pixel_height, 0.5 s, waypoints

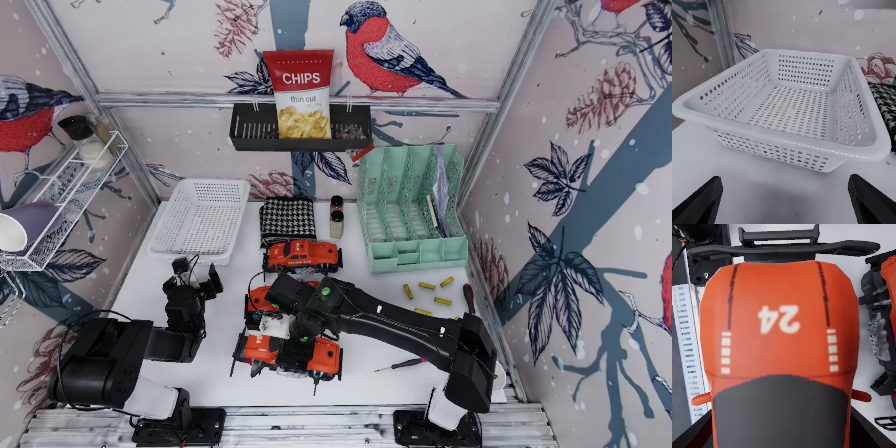R -87 735 249, -38 92 -5, 10 10 99, 77. L -378 793 477, -27 21 94, 96 -2 28, 87. Camera 903, 2 77 64, 100 -3 0

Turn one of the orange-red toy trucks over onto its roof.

R296313260470564552459 L210266155487530448500
